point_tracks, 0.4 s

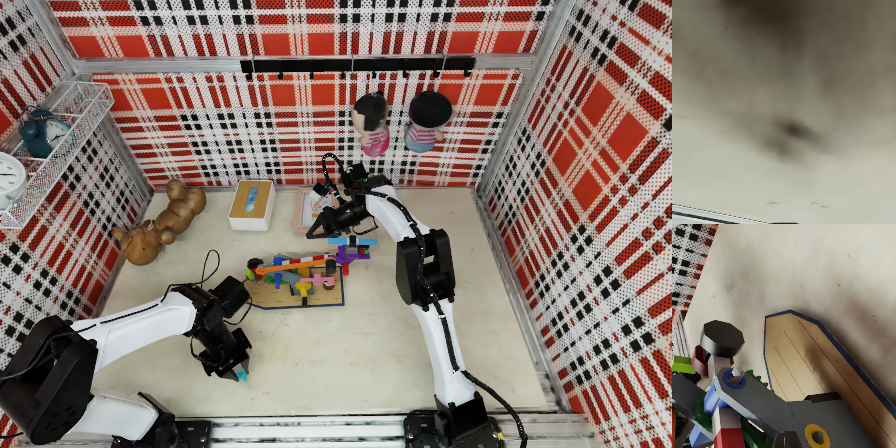R -65 29 931, -83 45 32, 41 11 91, 0. L -217 338 806, 25 81 54, 80 -49 36, 19. Camera 879, -1 -64 -77
0: (350.0, 213.9, 0.893)
1: (309.5, 234.8, 0.922)
2: (313.1, 235.4, 0.940)
10: (217.7, 339.5, 0.742)
11: (248.0, 367.5, 0.813)
12: (232.6, 378.4, 0.799)

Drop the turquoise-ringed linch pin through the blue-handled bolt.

0: (350.0, 214.0, 0.893)
1: (309.5, 234.8, 0.922)
2: (313.1, 235.4, 0.940)
10: (210.6, 332.4, 0.721)
11: (245.8, 361.5, 0.787)
12: (237.9, 366.9, 0.784)
